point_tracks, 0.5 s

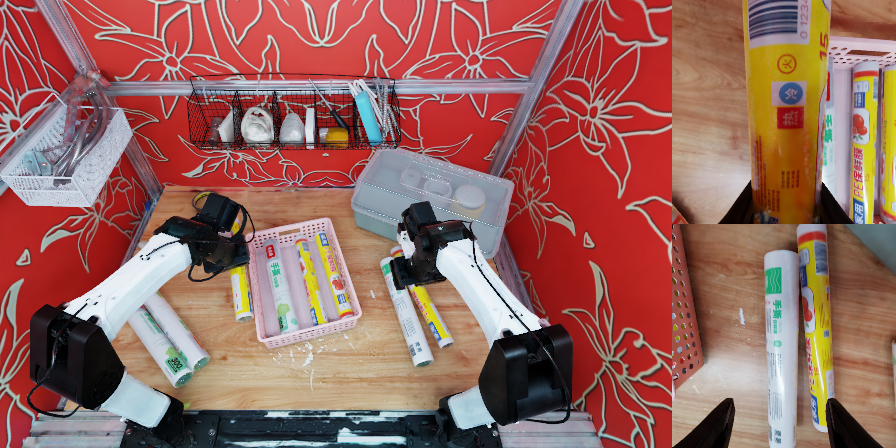R 178 132 829, -4 43 90, 98 -16 12, 63. L -244 90 859, 7 28 96, 96 -29 2, 39. Camera 874, -1 -64 -77
0: (423.9, 262.7, 0.721)
1: (393.8, 282.5, 0.824)
2: (426.9, 276.3, 0.834)
10: (218.4, 250.4, 0.744)
11: (248.7, 256.9, 0.859)
12: (225.9, 263.9, 0.858)

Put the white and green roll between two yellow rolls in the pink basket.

0: (414.2, 291.1, 0.801)
1: (387.4, 305.7, 0.904)
2: (417.9, 299.4, 0.915)
10: (274.3, 250.2, 0.783)
11: (295.2, 254.9, 0.898)
12: (279.2, 260.7, 0.899)
